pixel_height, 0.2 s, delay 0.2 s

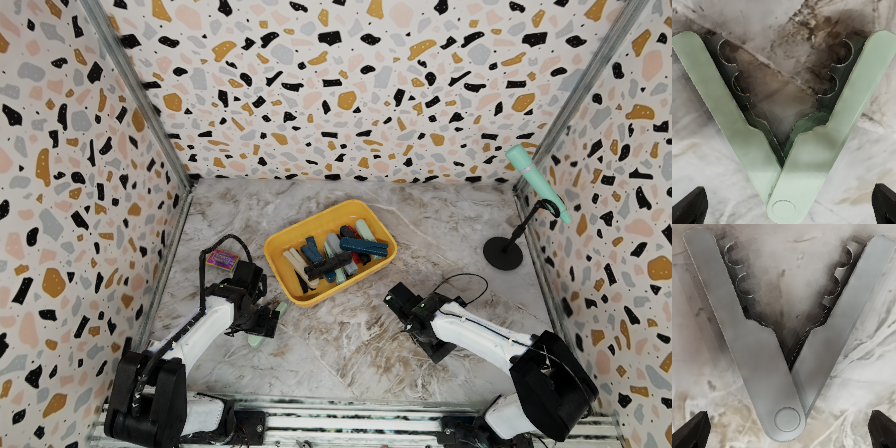R 233 934 301, 27 95 19, 57 1 -82, 92. L -218 929 325, 3 99 13, 98 -1 -18, 93. Camera 986, 0 82 57, 100 1 0

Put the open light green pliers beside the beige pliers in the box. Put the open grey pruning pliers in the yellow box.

R431334057502501495501 L255325057
